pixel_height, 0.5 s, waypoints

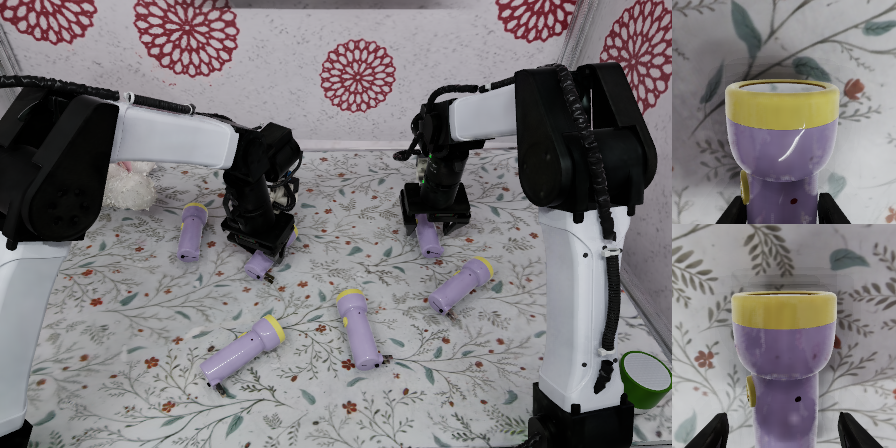R 175 540 627, 0 98 19, 100 -1 4, 64. L -111 550 569, 8 98 17, 90 0 -43, 45. Camera 574, 1 65 76, 100 -1 0

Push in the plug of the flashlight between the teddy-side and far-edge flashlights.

R421205115521491507499 L267252027499500500455
